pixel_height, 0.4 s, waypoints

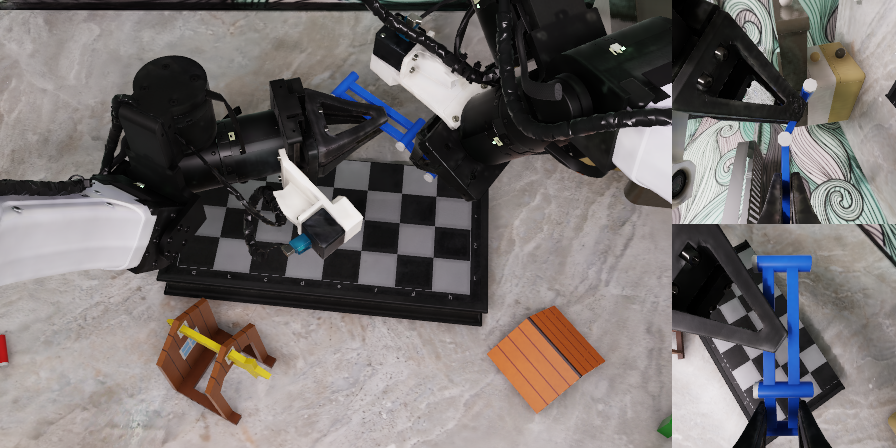R 81 527 380, -40 83 38, 62 -5 78, 21. L 30 519 409, 96 3 28, -6 99 12, 5. Camera 731, -1 87 50, 100 1 0

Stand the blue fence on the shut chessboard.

R424142206526496530479 L368116216496500492495
